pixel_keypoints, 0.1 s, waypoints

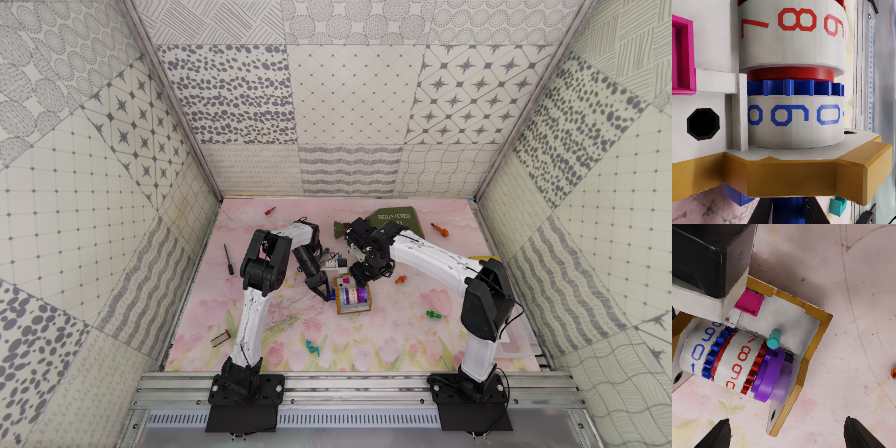R 97 168 844, -8 56 83, 86 -38 34, 66. L -31 240 896, 48 88 2, 3 1 -100, 17. Camera 882, 0 -63 -77

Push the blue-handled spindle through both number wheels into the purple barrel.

R539562466517592474533567481 L473562497491610510491608491
